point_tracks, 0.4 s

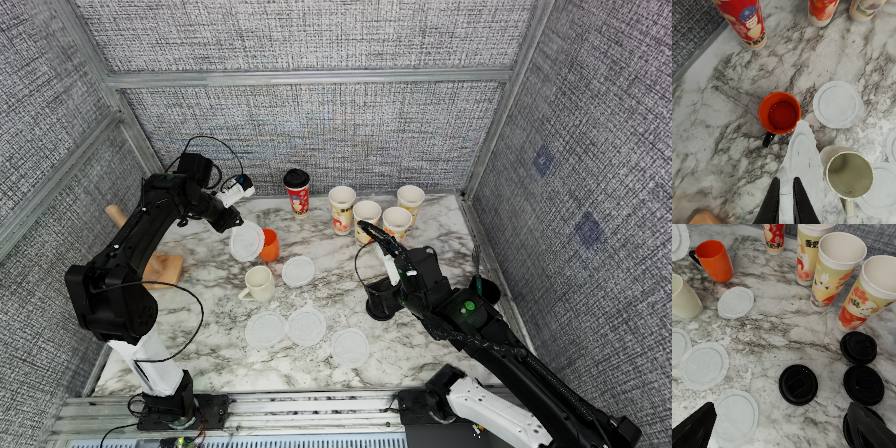R 115 132 736, -32 -7 95, 90 -34 27, 93. L -268 -8 864, 34 27 90, 69 58 -44, 9. Camera 874, -2 -66 -75
0: (414.2, 295.7, 0.622)
1: (364.5, 290.5, 0.720)
2: (406.2, 271.5, 0.751)
10: (206.4, 206.7, 0.756)
11: (240.7, 224.0, 0.858)
12: (234.8, 217.9, 0.871)

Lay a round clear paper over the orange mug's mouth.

0: (414.2, 295.7, 0.622)
1: (364.4, 290.5, 0.720)
2: (406.3, 271.5, 0.751)
10: (231.3, 203.9, 0.770)
11: (260.8, 222.8, 0.870)
12: (256.4, 219.1, 0.880)
